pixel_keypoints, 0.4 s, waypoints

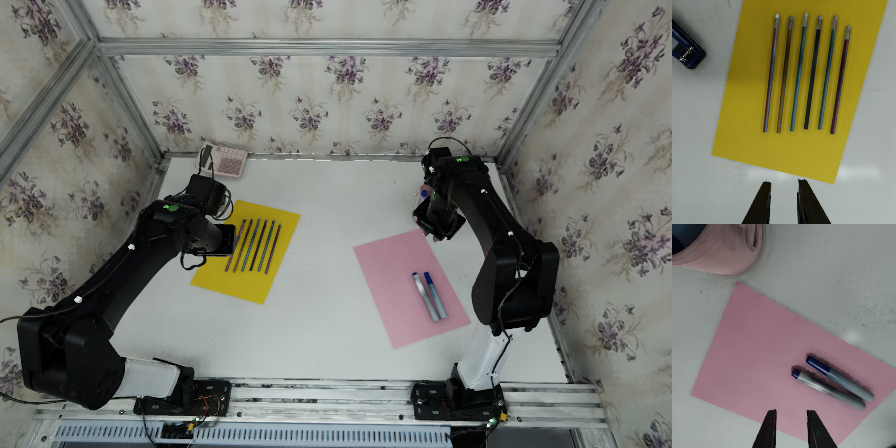R 236 26 868, 6 51 86, 73 57 -39, 19. L -265 52 829, 0 24 97, 100 2 -1, 15. Camera 868, 1 -57 -82

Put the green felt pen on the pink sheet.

R604447492598469500603486504 L369517500396533500379533500
